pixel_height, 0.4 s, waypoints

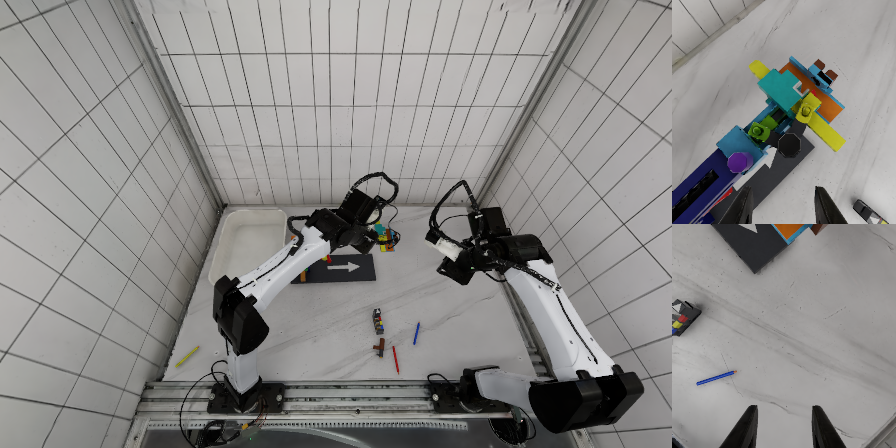R 297 641 395, -24 89 39, 64 -16 75, 32. L 86 626 484, 38 77 51, 75 7 -65, 33. Camera 893, 0 76 65, 100 0 0

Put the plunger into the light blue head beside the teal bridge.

R435283232498458487501 L367236272500499498501
